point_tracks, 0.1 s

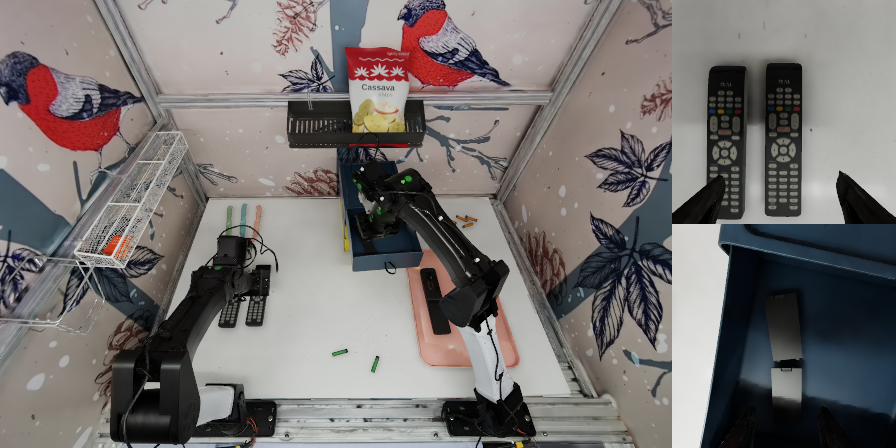R 95 28 829, -12 40 91, 96 -19 21, 45. L -238 167 866, 0 23 97, 100 0 0, 80. Camera 880, -1 -64 -77
0: (383.0, 215.4, 0.720)
1: (359.9, 237.0, 0.822)
2: (382.7, 232.0, 0.836)
10: (237.3, 281.9, 0.750)
11: (268.6, 283.8, 0.866)
12: (233.0, 283.9, 0.867)

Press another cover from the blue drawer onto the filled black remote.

0: (380.7, 217.8, 0.732)
1: (359.3, 239.9, 0.834)
2: (381.9, 234.5, 0.847)
10: (237.2, 281.9, 0.750)
11: (268.6, 283.9, 0.866)
12: (233.0, 283.9, 0.867)
